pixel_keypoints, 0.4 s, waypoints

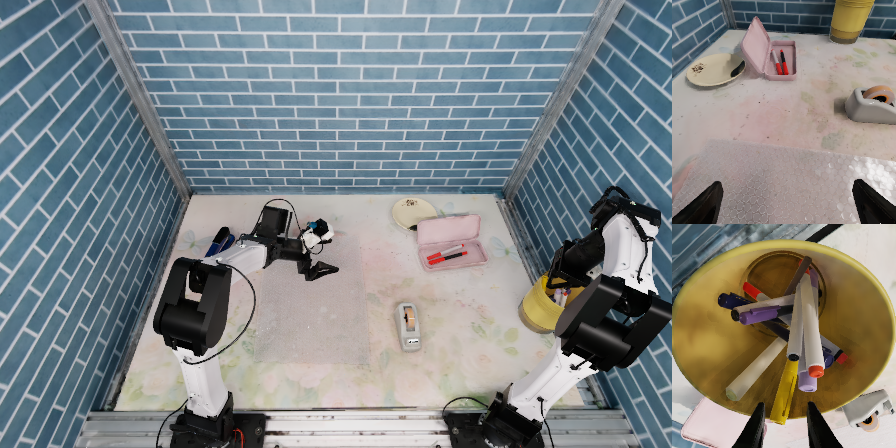R 521 135 824, -12 60 79, -51 65 -56, 29. L -14 83 919, 88 16 44, 19 75 -64, 93. Camera 887, 0 -64 -77

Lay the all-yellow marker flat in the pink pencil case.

R745548511713572513709597510 L453538500499574497491520503
